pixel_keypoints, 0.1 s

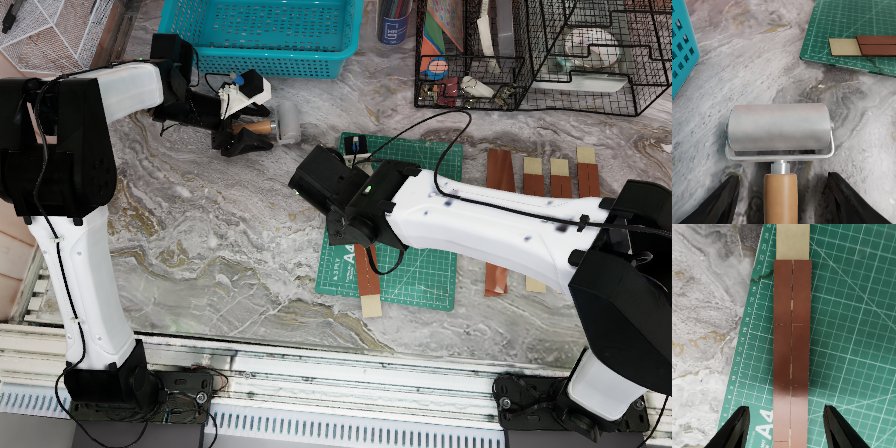R 38 -7 713, 0 0 100, 99 -10 0, 52. L -130 -173 830, 81 13 58, 12 92 -37, 65. Camera 721, -4 -36 -93

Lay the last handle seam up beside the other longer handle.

R529497535500499528547493529 L356317454424387449421313466
